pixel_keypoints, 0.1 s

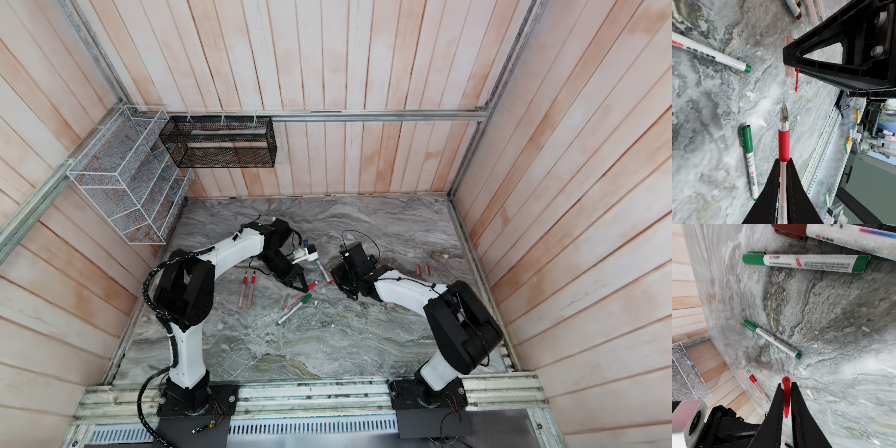R 0 173 916, -45 15 88, 47 88 10, 9. L -99 199 874, 60 72 35, 50 0 -86, 8. Camera 889, 0 -63 -78

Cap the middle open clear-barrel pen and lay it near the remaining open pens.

R519578489498568490500576491 L442556497471597496468595487
